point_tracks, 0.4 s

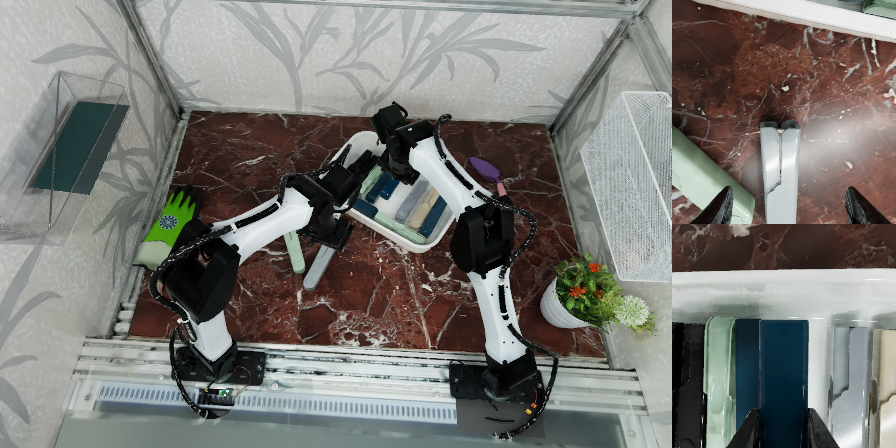R 166 -133 1045, 12 12 99, 83 54 -17, 25. L -18 33 963, 12 33 94, 91 34 -24, 69. Camera 950, 1 -47 -88
0: (402.1, 159.5, 0.927)
1: (392.8, 168.0, 1.049)
2: (407.8, 177.1, 1.041)
10: (320.5, 220.9, 0.850)
11: (345.6, 244.5, 0.952)
12: (311.7, 231.3, 0.973)

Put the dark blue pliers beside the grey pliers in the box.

0: (404.2, 158.9, 0.920)
1: (397.5, 168.9, 1.041)
2: (408.8, 175.8, 1.034)
10: (320.3, 220.4, 0.848)
11: (343.3, 244.8, 0.951)
12: (309.3, 230.4, 0.970)
